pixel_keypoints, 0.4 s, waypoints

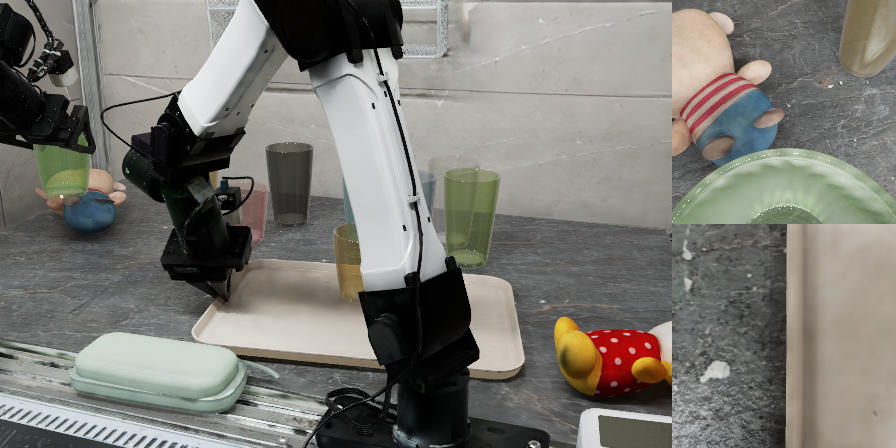R -150 88 943, 11 71 69, 99 1 -17, 6. L -412 -120 1087, 24 42 88, 95 10 -30, 83. Camera 403, 0 -95 -31

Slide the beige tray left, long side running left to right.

R311479556333570553346573551 L180315500247385506213380494
